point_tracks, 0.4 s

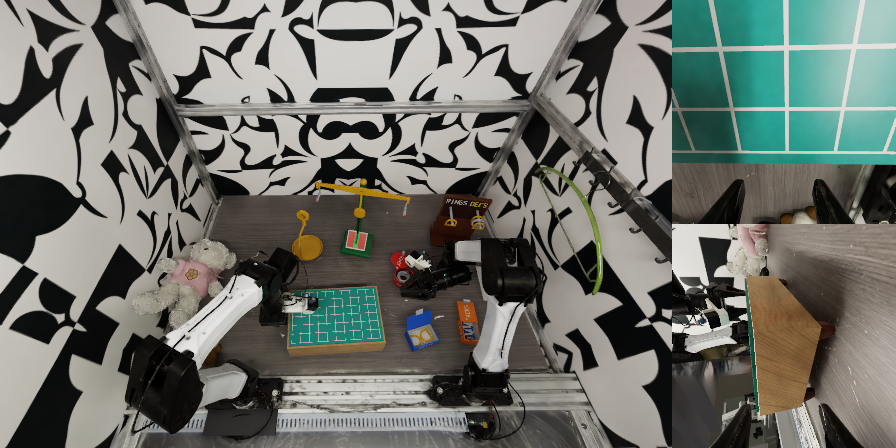R 210 207 874, -95 32 6, 23 54 81, 43. L -161 259 806, 1 60 80, 4 80 -60, 45. Camera 903, 0 -62 -78
0: (442.2, 279.3, 0.866)
1: (403.9, 287.6, 0.848)
2: (404.7, 294.7, 0.900)
10: (271.0, 298.4, 0.710)
11: (278.3, 326.8, 0.786)
12: (280.2, 304.2, 0.825)

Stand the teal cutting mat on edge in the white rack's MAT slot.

0: (442.7, 279.0, 0.858)
1: (404.1, 286.2, 0.838)
2: (404.6, 294.1, 0.888)
10: (272.7, 298.3, 0.705)
11: (279.6, 327.4, 0.780)
12: (281.1, 305.1, 0.819)
